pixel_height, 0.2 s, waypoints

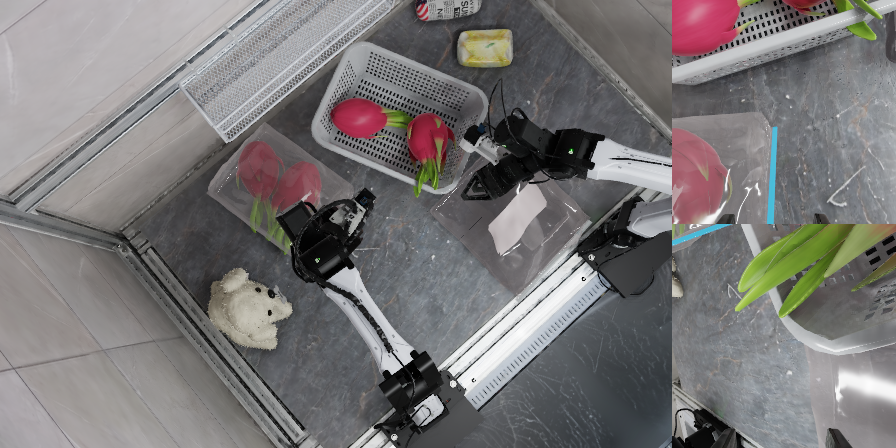R 289 1186 239, -59 76 -27, 61 64 46, 46. L 20 1163 178, 30 82 49, 76 11 -65, 39. Camera 1351, 0 99 14, 100 0 0

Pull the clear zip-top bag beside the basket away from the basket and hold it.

R478194183506487508501 L330222188502500496501
